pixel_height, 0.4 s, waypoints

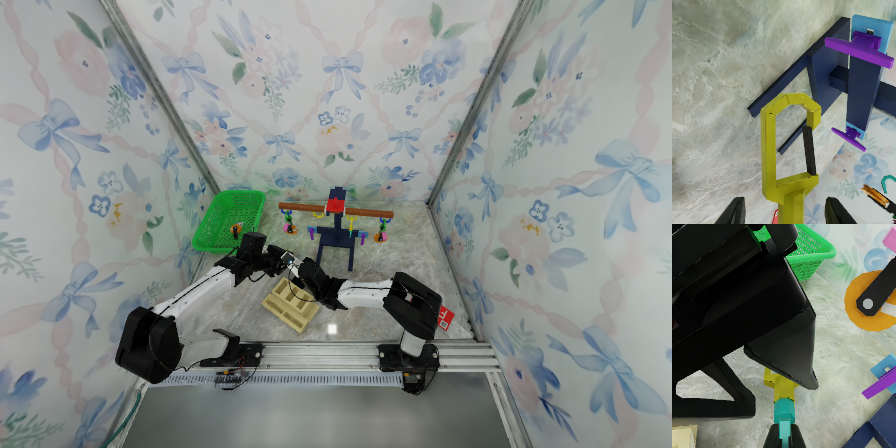R -153 737 404, -59 37 72, 66 -31 69, 4. L -186 749 428, 55 68 48, 32 -71 63, 45. Camera 898, 0 78 63, 100 0 0

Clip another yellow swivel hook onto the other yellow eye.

R295263164447532566496 L289258151497510493501
